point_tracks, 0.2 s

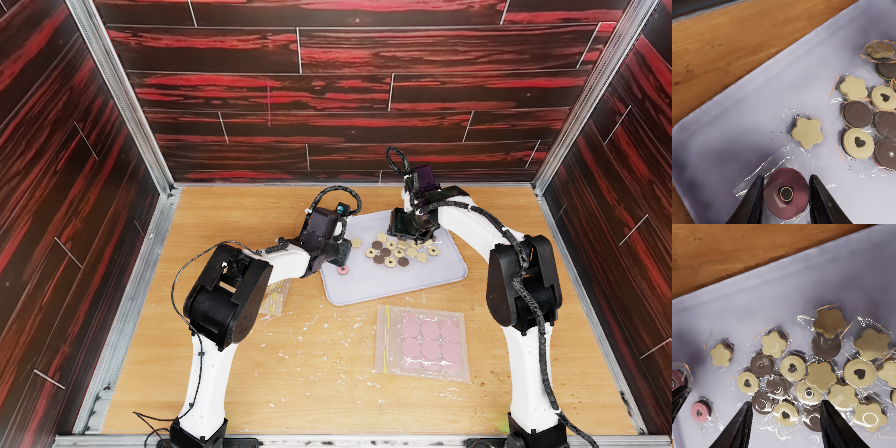R 163 23 1028, -25 29 93, 96 16 21, 46. L 12 55 1049, 36 -5 93, 88 35 -32, 29. Camera 899, 0 -63 -78
0: (419.8, 219.1, 0.917)
1: (387.2, 230.9, 1.021)
2: (410.9, 234.7, 1.035)
10: (323.1, 250.1, 0.937)
11: (349.0, 248.3, 1.041)
12: (332.5, 241.5, 1.057)

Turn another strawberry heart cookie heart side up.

0: (416.5, 224.2, 0.926)
1: (392.8, 233.2, 1.042)
2: (417.9, 231.1, 1.046)
10: (321.7, 256.5, 0.954)
11: (345.4, 255.4, 1.061)
12: (330.2, 248.8, 1.075)
